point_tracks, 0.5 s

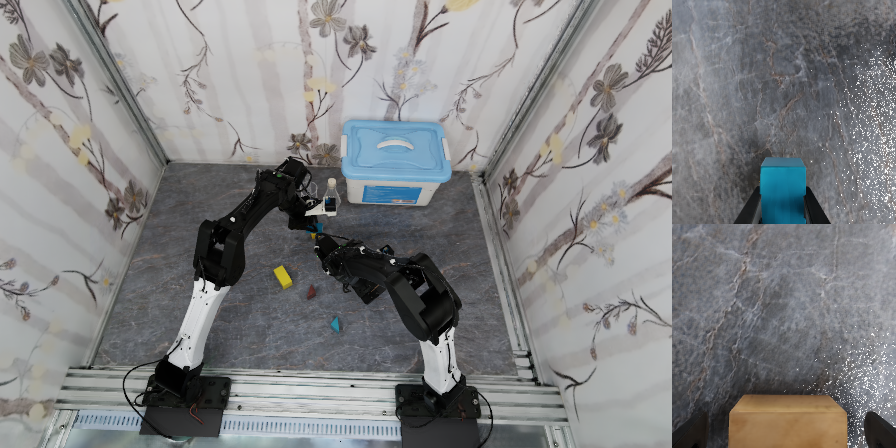R 95 162 1030, 41 25 88, 54 71 -46, 94. L -67 7 1091, 47 50 73, -3 83 -55, 24. Camera 974, 2 -54 -84
0: (353.8, 274.2, 0.924)
1: (357.5, 264.7, 1.056)
2: (380.4, 295.1, 1.004)
10: (292.7, 205.2, 1.004)
11: (313.8, 232.2, 1.079)
12: (314.7, 220.2, 1.103)

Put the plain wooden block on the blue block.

0: (353.8, 274.2, 0.924)
1: (361.9, 270.6, 1.045)
2: (375.6, 288.7, 1.014)
10: (292.7, 205.2, 1.004)
11: (313.3, 238.2, 1.067)
12: (315.2, 214.6, 1.115)
